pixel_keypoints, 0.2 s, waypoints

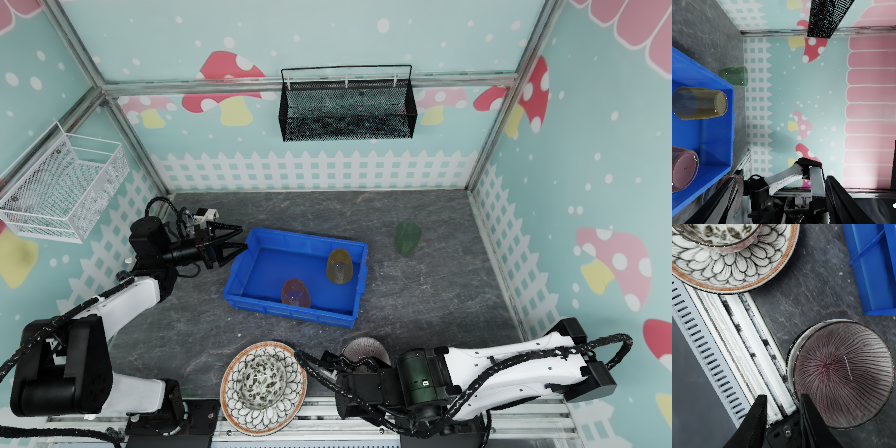R 45 336 665, -33 38 87, 44 -75 49, 25. L -231 36 772, 94 -23 24, 5 -62 -78, 62. Camera 880, -1 -63 -77

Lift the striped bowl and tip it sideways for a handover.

R547748512518754516526726509 L351541500401508503407536496
